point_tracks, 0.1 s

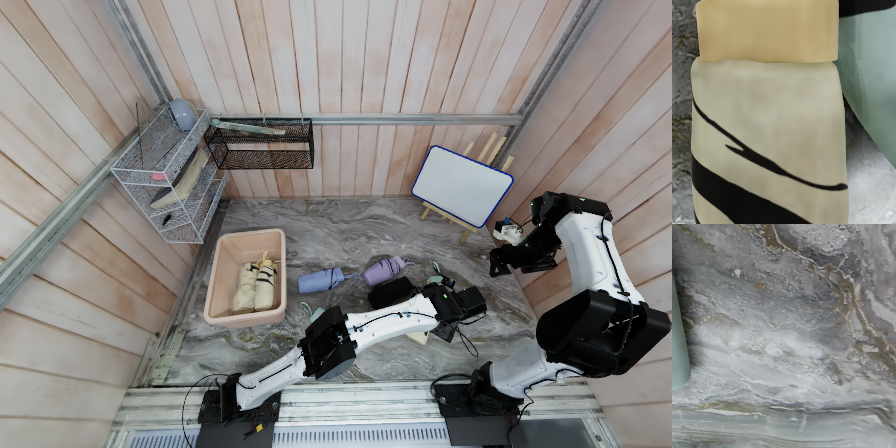R 474 129 679, 0 64 77, 99 -9 8, 85. L 266 274 725, 17 38 91, 83 44 -34, 83. Camera 800, 0 -63 -77
0: (536.7, 245.9, 0.587)
1: (491.3, 273.1, 0.675)
2: (527.3, 269.2, 0.683)
10: (434.8, 316.4, 0.616)
11: (444.2, 328.1, 0.708)
12: (410.4, 308.1, 0.742)

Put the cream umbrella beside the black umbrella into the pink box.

0: (536.7, 245.9, 0.587)
1: (491.3, 273.2, 0.675)
2: (527.3, 269.3, 0.683)
10: (431.7, 316.7, 0.652)
11: (441.4, 328.2, 0.743)
12: (409.2, 309.3, 0.778)
